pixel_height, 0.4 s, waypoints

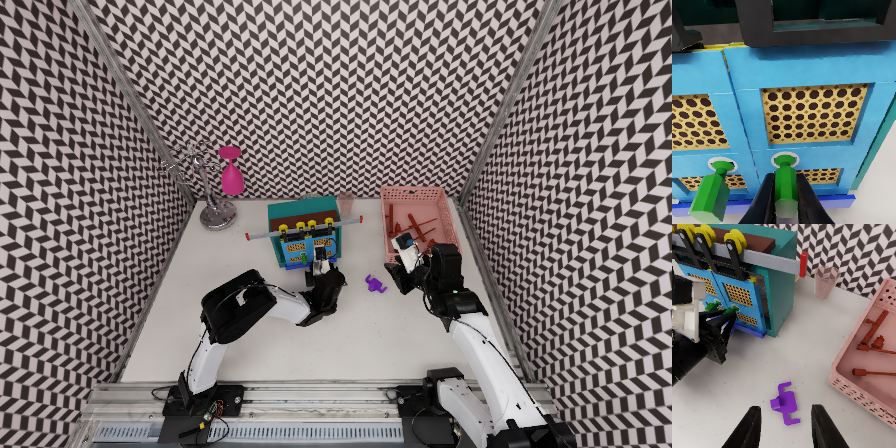R 148 671 414, -50 50 71, 81 0 58, 36. L -67 789 512, -18 16 97, 98 4 17, 12. Camera 878, -1 77 64, 100 1 0

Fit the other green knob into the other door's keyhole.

R393263207500500500501 L318258088500498501488
